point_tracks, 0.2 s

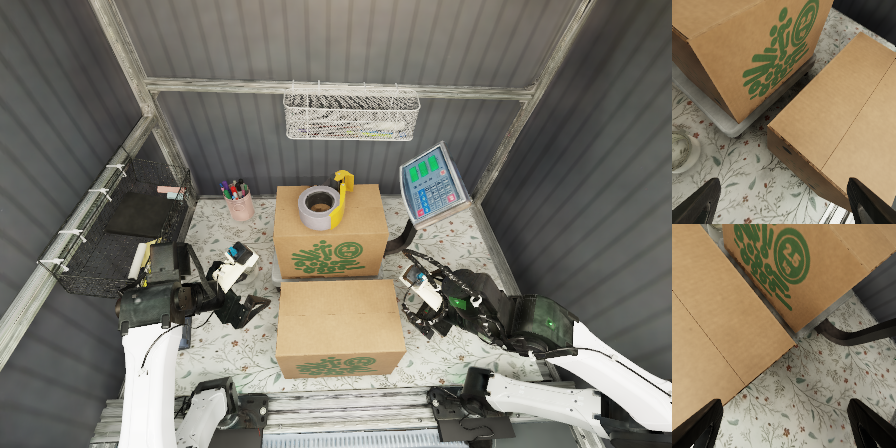R 182 155 658, -42 -5 91, 60 -76 23, 92. L -183 144 660, 58 6 81, 69 50 -53, 92. Camera 897, 3 -63 -77
0: (462.9, 312.1, 0.550)
1: (404.9, 316.1, 0.645)
2: (432.4, 274.1, 0.671)
10: (201.1, 297.1, 0.563)
11: (267.1, 306.2, 0.631)
12: (239.4, 274.6, 0.690)

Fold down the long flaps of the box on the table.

0: (469.3, 311.4, 0.550)
1: (409.3, 319.6, 0.639)
2: (435.5, 277.2, 0.674)
10: (196.5, 296.8, 0.555)
11: (261.8, 303.9, 0.633)
12: (230.1, 274.0, 0.685)
